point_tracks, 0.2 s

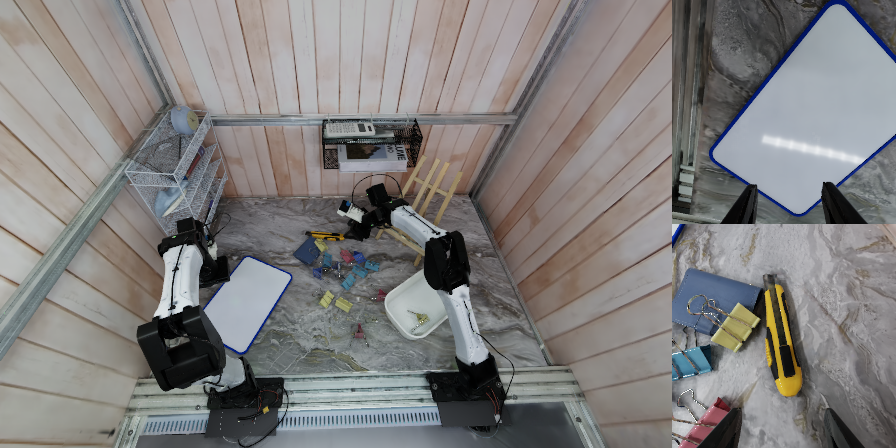R 47 22 1030, -67 32 67, 28 -73 63, 59. L -351 170 818, -4 50 86, 96 -22 18, 42. Camera 884, 0 -63 -78
0: (372.7, 219.4, 0.949)
1: (345.7, 237.9, 1.005)
2: (351.0, 222.3, 1.054)
10: (203.5, 265.9, 0.714)
11: (229.2, 278.0, 0.824)
12: (207.7, 283.3, 0.813)

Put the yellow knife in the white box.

0: (371.8, 219.4, 0.954)
1: (345.0, 238.8, 1.007)
2: (350.1, 222.0, 1.060)
10: (203.4, 265.9, 0.715)
11: (229.2, 277.9, 0.824)
12: (207.7, 283.1, 0.813)
